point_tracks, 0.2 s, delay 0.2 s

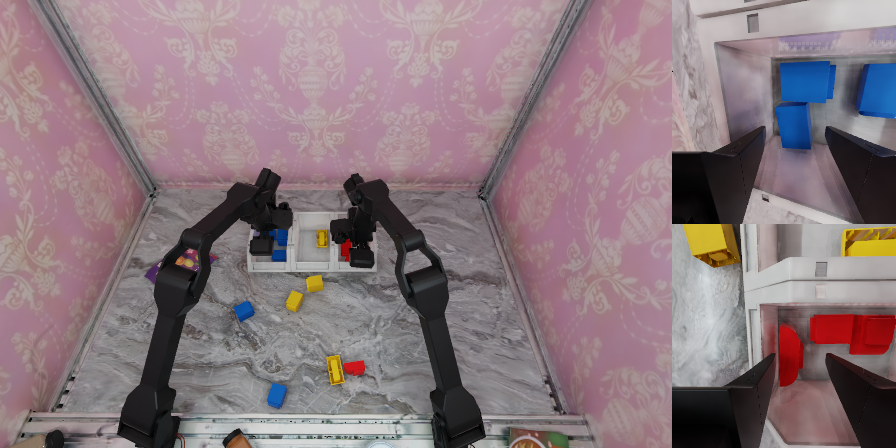R 56 78 1001, -14 62 77, -1 -78 63, 46. L -205 21 1052, -1 35 94, 1 94 -35, 54. Camera 880, 0 -63 -78
0: (364.2, 225.2, 0.909)
1: (356.2, 261.1, 0.981)
2: (355.1, 242.0, 1.022)
10: (259.6, 216.4, 0.939)
11: (266.7, 243.0, 1.039)
12: (268.2, 219.5, 1.065)

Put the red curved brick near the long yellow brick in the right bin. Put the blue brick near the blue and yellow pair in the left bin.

0: (364.9, 222.4, 0.890)
1: (356.8, 259.3, 0.961)
2: (355.6, 240.1, 1.003)
10: (258.0, 212.3, 0.918)
11: (265.5, 239.7, 1.018)
12: (267.1, 216.0, 1.044)
